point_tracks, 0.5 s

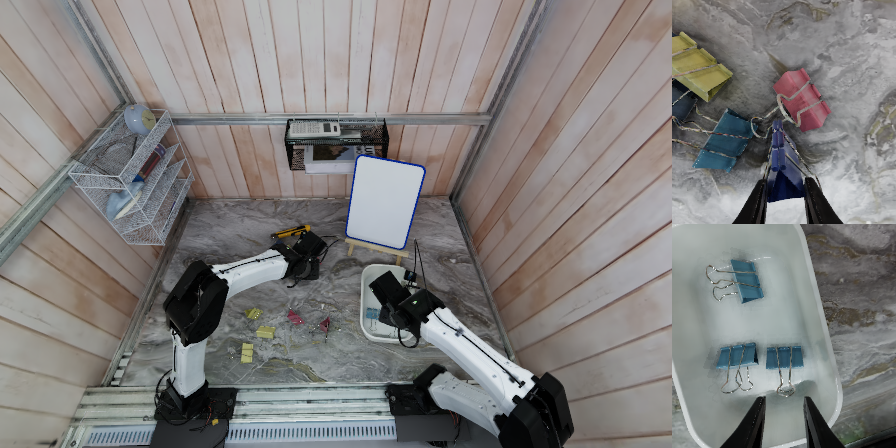R 176 256 807, 14 29 95, 95 24 -21, 33. L -99 157 965, 5 23 97, 100 4 -6, 25. Camera 895, 0 -63 -78
0: (402.0, 315.0, 0.694)
1: (389.3, 311.7, 0.813)
2: (407.8, 317.5, 0.802)
10: (300.6, 267.5, 0.848)
11: (313.3, 270.9, 0.964)
12: (299.9, 270.3, 0.966)

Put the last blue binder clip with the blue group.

0: (402.0, 315.0, 0.694)
1: (389.2, 311.7, 0.813)
2: (407.9, 317.6, 0.802)
10: (291.6, 260.1, 0.788)
11: (301.1, 266.1, 0.903)
12: (294.8, 265.7, 0.903)
